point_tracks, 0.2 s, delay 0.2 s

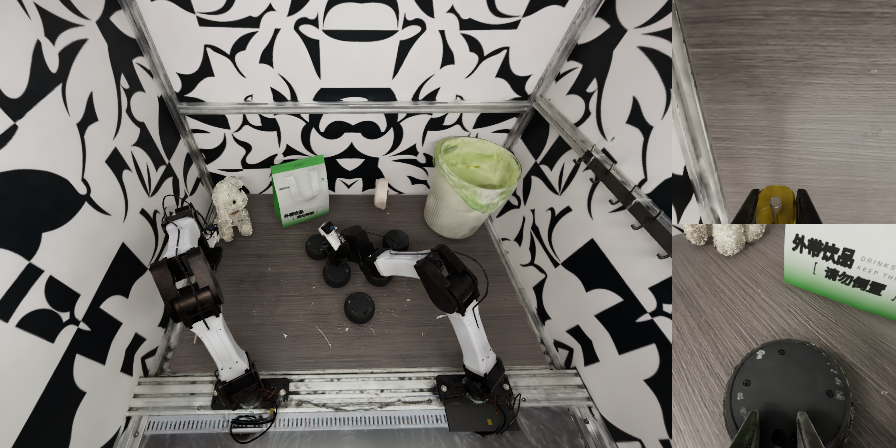R -42 81 1014, -71 -10 69, 59 -62 52, 23. L -407 148 922, -6 63 78, 100 4 4, 22. Camera 898, 2 -63 -78
0: (349.3, 252.4, 0.931)
1: (320.5, 250.7, 1.003)
2: (327.9, 242.8, 1.025)
10: (198.9, 249.0, 0.829)
11: (217.3, 269.9, 0.923)
12: (204.0, 269.5, 0.921)

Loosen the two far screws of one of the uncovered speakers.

0: (349.5, 254.7, 0.936)
1: (321.5, 254.3, 1.011)
2: (328.6, 246.4, 1.033)
10: (203.4, 226.7, 0.766)
11: (223.9, 243.7, 0.873)
12: (217.5, 243.5, 0.874)
